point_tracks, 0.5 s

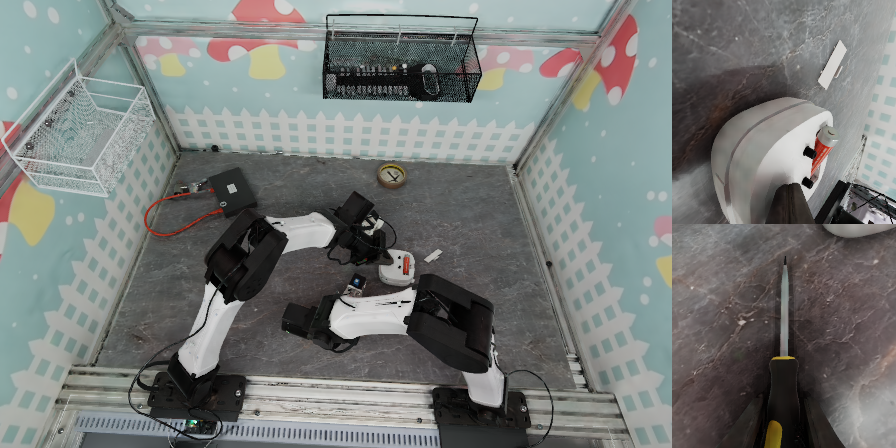R 30 226 889, 23 4 97, 90 37 -23, 23. L 137 96 940, 74 46 50, 67 -36 -65, 2. Camera 875, 2 -57 -82
0: (337.1, 327.0, 0.772)
1: (340.3, 311.5, 0.894)
2: (356.3, 319.0, 0.884)
10: (355.8, 240.5, 0.880)
11: (391.6, 259.3, 0.933)
12: (385.1, 261.8, 0.947)

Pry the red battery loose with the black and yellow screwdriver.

0: (337.4, 326.6, 0.770)
1: (337.1, 309.3, 0.893)
2: (360.0, 320.0, 0.879)
10: (352.8, 246.8, 0.892)
11: (386.1, 266.7, 0.949)
12: (378.9, 269.3, 0.963)
